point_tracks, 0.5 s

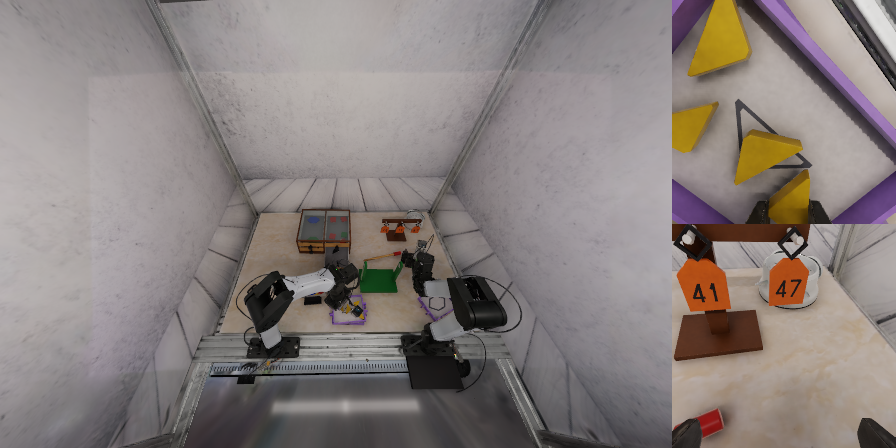R 397 143 939, 25 -44 86, 97 13 -22, 88. L 19 356 822, 14 75 65, -64 57 -51, 20. Camera 902, 0 -65 -76
0: (418.3, 267.9, 0.836)
1: (404.0, 250.8, 0.951)
2: (427.0, 254.4, 0.928)
10: (336.5, 291.3, 0.744)
11: (337.4, 309.0, 0.812)
12: (343.2, 301.8, 0.833)

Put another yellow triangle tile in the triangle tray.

0: (418.3, 267.9, 0.836)
1: (404.0, 250.8, 0.951)
2: (426.9, 254.4, 0.928)
10: (336.9, 291.1, 0.748)
11: (338.8, 307.6, 0.820)
12: (343.1, 302.2, 0.835)
